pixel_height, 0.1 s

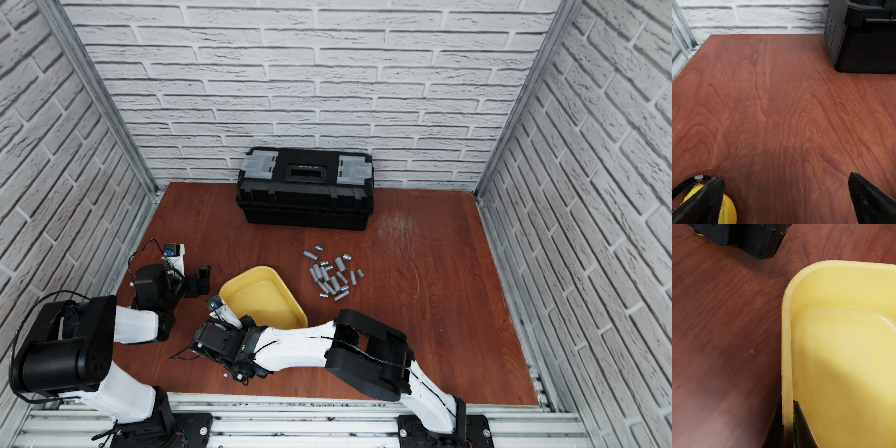R -236 831 338, -34 71 62, 82 -11 57, 5. L -386 817 498, 1 47 88, 100 -1 -1, 93. Camera 885, 1 78 63, 100 -2 0

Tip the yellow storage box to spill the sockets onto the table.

R237329052500501498495 L190269068
